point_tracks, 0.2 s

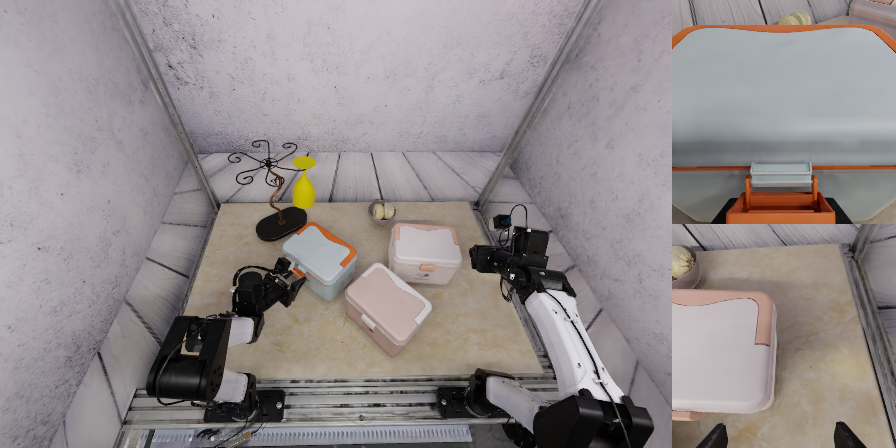R 416 80 797, 3 -15 99, 100 4 -3, 62. L -121 164 888, 60 -36 72, 78 48 -41, 43. Camera 900, 1 -65 -76
0: (507.6, 264.8, 0.679)
1: (468.9, 251.6, 0.798)
2: (498.2, 253.0, 0.796)
10: (267.8, 296.9, 0.802)
11: (304.6, 281.8, 0.875)
12: (290.2, 270.7, 0.901)

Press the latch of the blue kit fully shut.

0: (507.7, 264.9, 0.679)
1: (468.8, 251.6, 0.798)
2: (498.2, 253.0, 0.796)
10: (268.0, 296.1, 0.793)
11: (302.6, 288.5, 0.881)
12: (289.0, 278.5, 0.907)
